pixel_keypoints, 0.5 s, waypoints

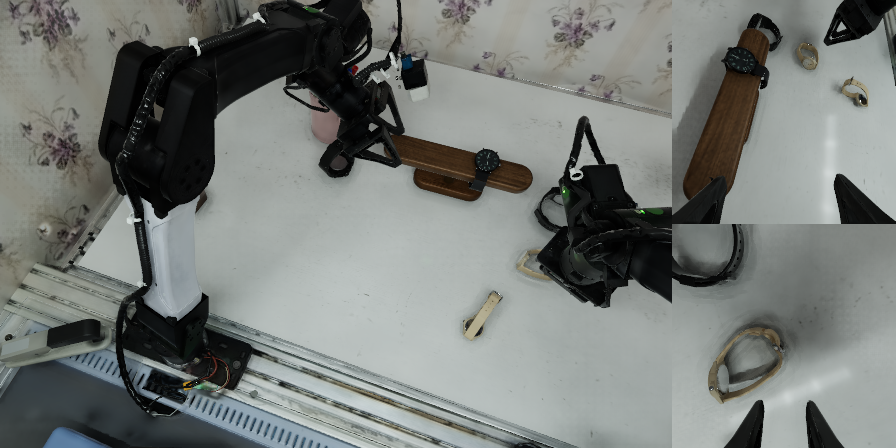R 352 79 707, 21 28 94, 70 62 -34, 31. L 92 -124 714, 71 55 44, -16 73 -66, 78. Camera 714, -1 -50 -87

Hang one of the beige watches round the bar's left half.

R755549484716552487741583492 L483338488549427435545405462
